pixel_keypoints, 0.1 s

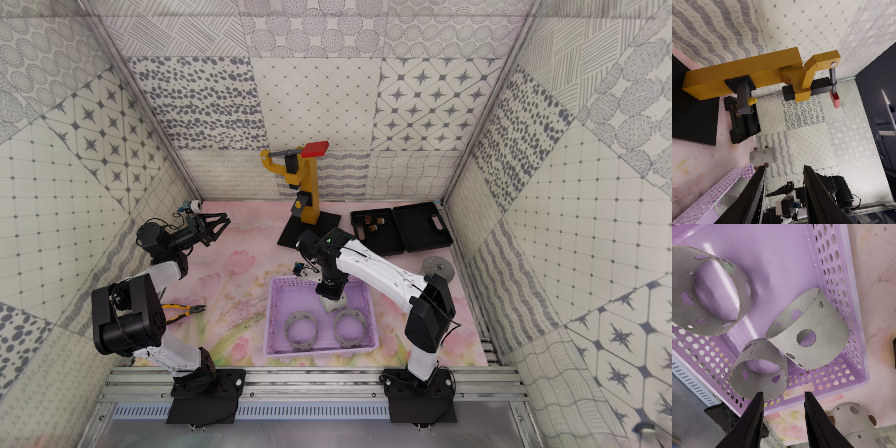R -8 202 769, 0 62 78, 33 -74 58, 34. L -348 -14 802, 82 -48 30, 6 -47 -88, 32. Camera 895, 1 -63 -78

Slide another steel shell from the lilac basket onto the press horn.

R483580504480622501487593508 L351521500387488505392498495
